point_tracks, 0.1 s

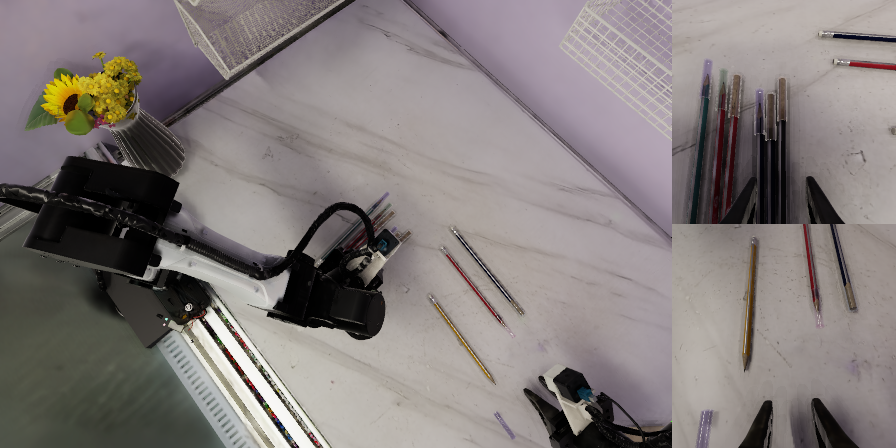R 326 267 693, -41 -35 85, 83 -54 18, 28. L 61 74 755, 51 -24 82, 66 73 -20, 30. Camera 779, 0 -30 -96
0: (608.9, 448.8, 0.591)
1: (527.6, 399.0, 0.689)
2: (549.7, 381.1, 0.697)
10: (335.3, 290.9, 0.656)
11: (380.2, 276.7, 0.750)
12: (361.0, 255.5, 0.760)

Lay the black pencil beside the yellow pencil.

0: (609.0, 448.8, 0.591)
1: (527.6, 399.0, 0.689)
2: (549.8, 381.0, 0.697)
10: (335.1, 291.5, 0.663)
11: (375.3, 272.6, 0.759)
12: (364.9, 261.0, 0.765)
